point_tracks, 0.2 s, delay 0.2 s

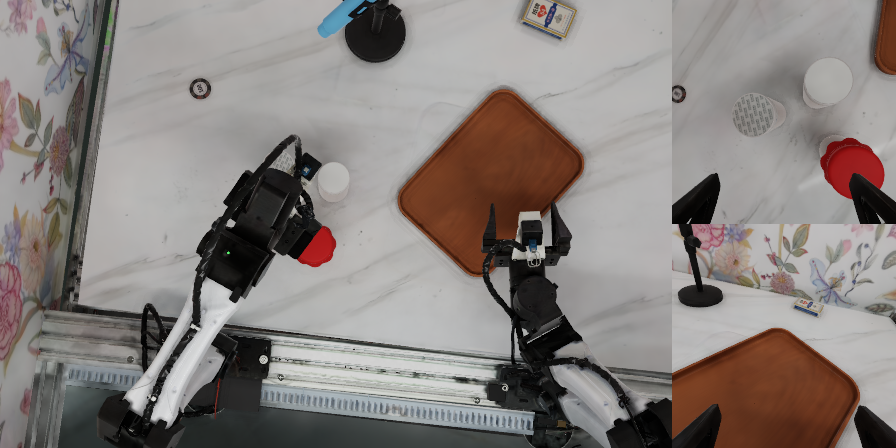R 312 -22 1220, 2 -94 33, 99 -3 -15, 93. L -85 -35 1145, 17 -34 92, 81 59 7, 93. Camera 1333, 1 -9 -100
0: (527.7, 280.6, 1.180)
1: (488.3, 211.9, 1.229)
2: (558.1, 209.6, 1.211)
10: (262.0, 228.7, 1.034)
11: (311.2, 223.1, 1.149)
12: (252.3, 180.5, 1.141)

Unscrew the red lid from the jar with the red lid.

0: (511.4, 289.5, 1.180)
1: (473.1, 218.9, 1.220)
2: (543.4, 216.6, 1.201)
10: (286.4, 232.2, 1.038)
11: (321.8, 251.6, 1.157)
12: (273.7, 198.3, 1.157)
